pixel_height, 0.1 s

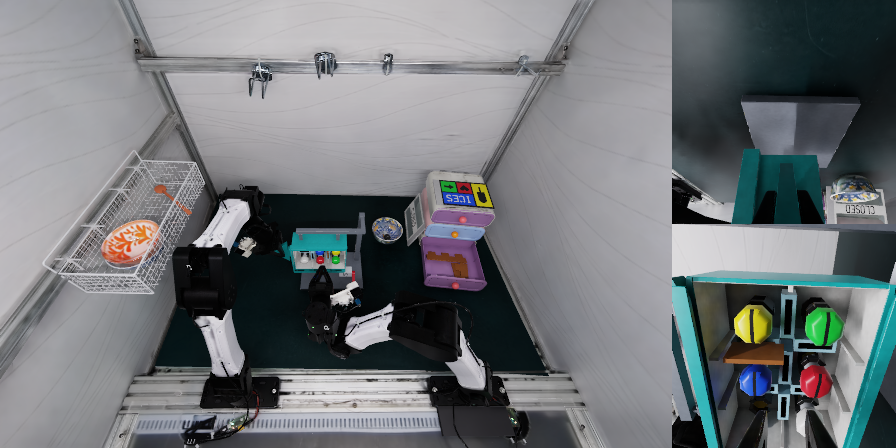R -30 713 413, 1 2 100, 3 100 -2, 25. L -166 721 486, 42 91 -2, -1 2 100, 10. Camera 865, 1 76 64, 100 -1 0

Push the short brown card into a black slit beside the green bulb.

R326269166499498469491 L281252145500500500490
